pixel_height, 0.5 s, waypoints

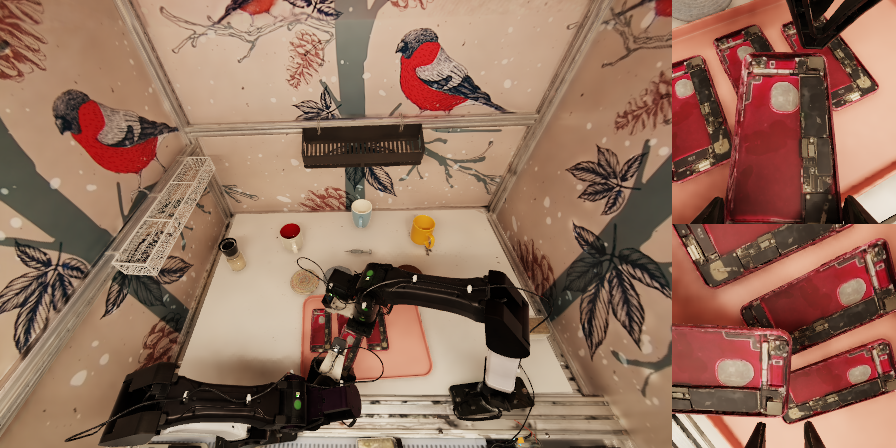R 38 757 299, -7 100 1, 39 2 92, 21. L -27 784 203, 29 71 64, 91 1 -41, 66. Camera 863, -3 74 67, 100 4 0

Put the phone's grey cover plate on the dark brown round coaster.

R361326103502502500499 L339366080501498500459
